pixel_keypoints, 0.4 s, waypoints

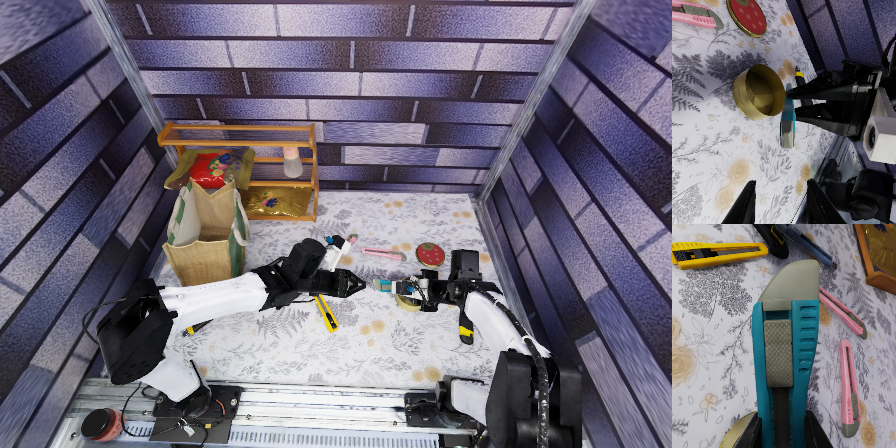R 181 175 807, -67 8 74, 8 -98 19, 26. L 56 155 757, 85 17 50, 52 -11 -85, 32. Camera 849, 0 -63 -77

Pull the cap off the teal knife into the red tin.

R607600490565598492565588485 L483579492530585491521583485
